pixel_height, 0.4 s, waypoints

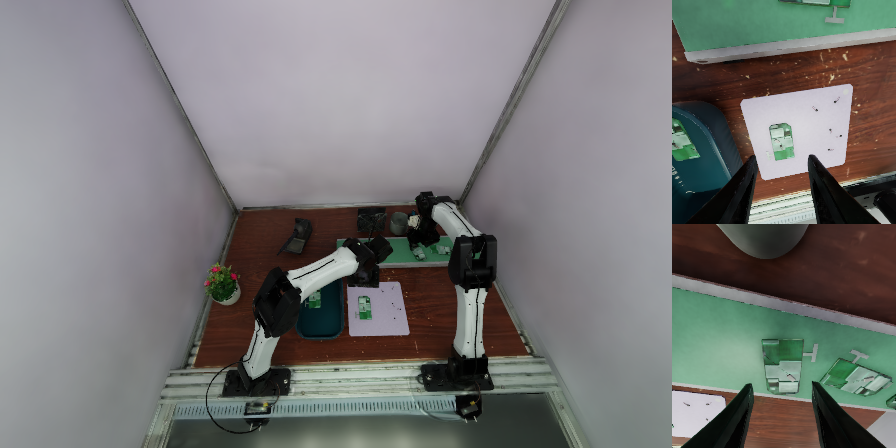R 311 829 561, 0 100 1, 97 0 23, 55. L 73 789 383, 11 98 14, 99 -9 -11, 50. Camera 898, -3 77 64, 100 3 0

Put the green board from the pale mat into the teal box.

R419246069500501500501 L365295065485489507499
